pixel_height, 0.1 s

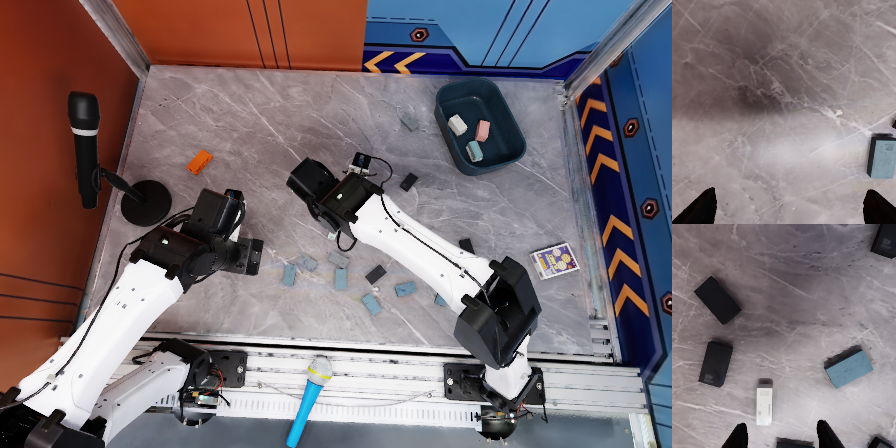R 21 716 258, 8 94 34, 95 3 -32, 42. L -205 716 175, 5 96 26, 98 0 -18, 86. Camera 818, 0 95 31, 100 0 0

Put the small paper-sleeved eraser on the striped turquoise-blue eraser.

R336225074498507497501 L237251101500500500501
